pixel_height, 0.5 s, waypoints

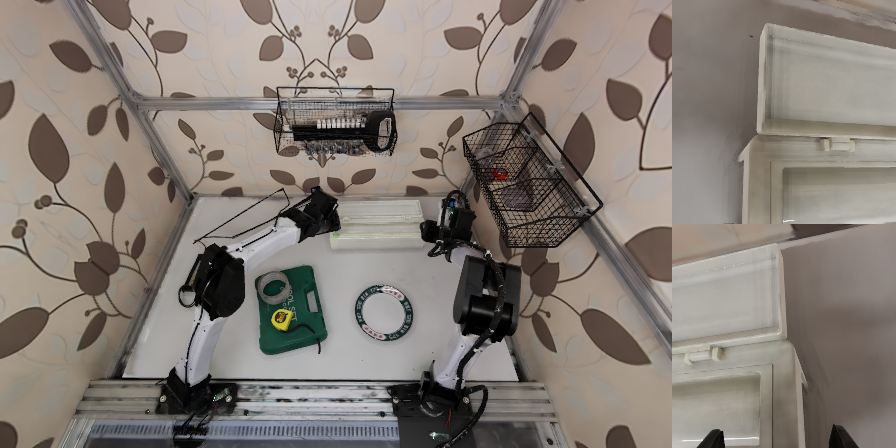R 306 776 605, -15 58 80, 96 28 -2, 45. L -29 756 613, 25 73 63, 94 -33 1, 41. Camera 881, -1 78 62, 100 1 0

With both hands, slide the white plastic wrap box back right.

R425228068502498499498 L332231065498498502501
